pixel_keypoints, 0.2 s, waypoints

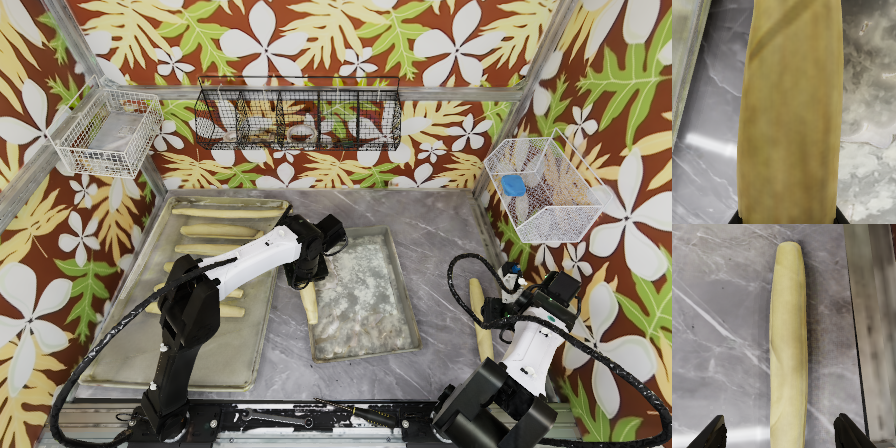R 387 213 803, 3 18 98, 99 9 -5, 54. L -83 147 884, -10 49 87, 95 -22 24, 41. Camera 881, 0 -63 -78

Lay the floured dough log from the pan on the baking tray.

R684638500645629500673634501 L434568462439589464432596471
